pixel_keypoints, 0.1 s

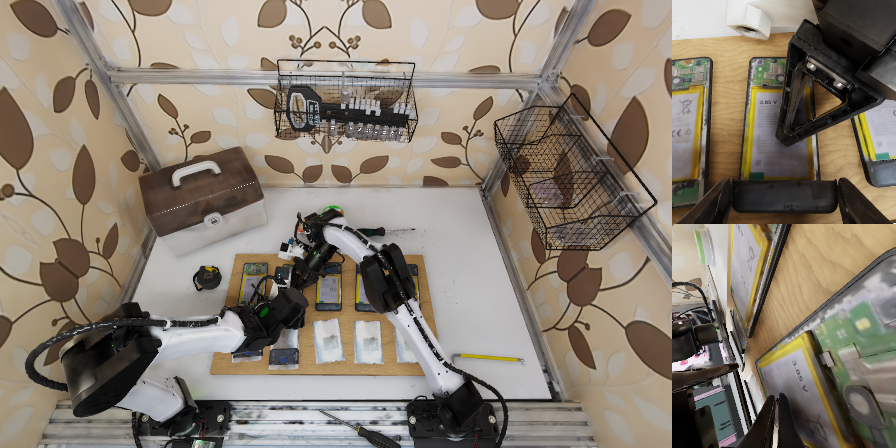R -121 184 946, -61 79 9, 42 22 88, 2. L -131 209 899, 7 -10 99, 100 7 -7, 72. Camera 894, 1 -61 -79

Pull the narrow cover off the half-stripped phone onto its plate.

R484554516458605520464605527 L439644501459621504440618499
